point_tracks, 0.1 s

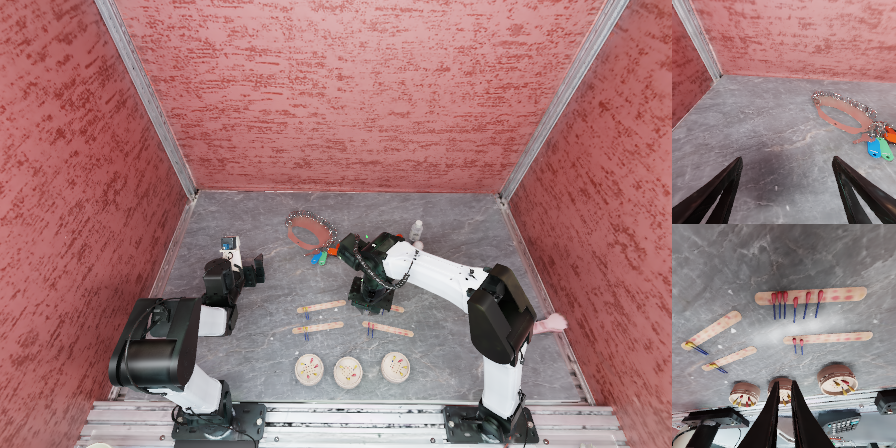R 79 222 843, -7 69 72, 95 25 -15, 12. L -261 97 928, 2 -48 88, 100 -3 -5, 92. Camera 882, 1 -63 -77
0: (373.9, 284.2, 0.756)
1: (360.7, 308.6, 0.845)
2: (372.8, 312.3, 0.840)
10: (230.8, 285.8, 0.823)
11: (263.3, 257.7, 0.926)
12: (224.2, 258.8, 0.931)

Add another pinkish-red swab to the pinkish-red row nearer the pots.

0: (363.3, 293.1, 0.727)
1: (350.3, 310.4, 0.826)
2: (362.8, 315.4, 0.821)
10: (230.8, 285.8, 0.823)
11: (263.3, 257.6, 0.926)
12: (224.1, 258.8, 0.931)
